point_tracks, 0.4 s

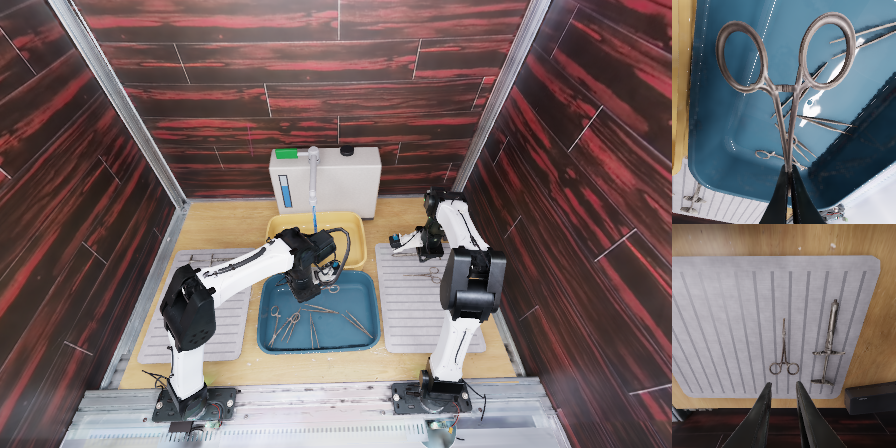R 269 102 910, -4 65 76, 2 -76 65, 24. L -92 207 837, -1 65 76, 48 67 -56, 5. Camera 894, 0 -63 -77
0: (433.1, 232.8, 0.818)
1: (422.9, 262.5, 0.896)
2: (420.5, 250.9, 0.924)
10: (301.1, 274.3, 0.746)
11: (306.1, 299.2, 0.830)
12: (302.5, 292.2, 0.844)

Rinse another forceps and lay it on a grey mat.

0: (432.3, 234.9, 0.812)
1: (421.9, 264.7, 0.889)
2: (419.0, 252.8, 0.917)
10: (300.8, 271.9, 0.743)
11: (306.7, 294.2, 0.834)
12: (303.8, 288.5, 0.844)
